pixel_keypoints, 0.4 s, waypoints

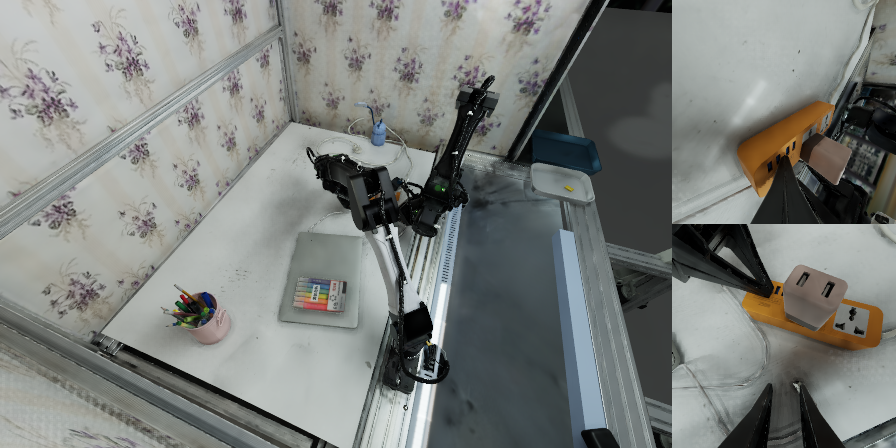R 205 -34 983, -46 15 87, 69 -55 46, 29. L 103 -88 1017, 65 22 72, 62 -70 -35, 0. Camera 770, 0 -64 -77

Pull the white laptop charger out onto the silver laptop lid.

R586469489554490485569472499 L508455513529472514525477512
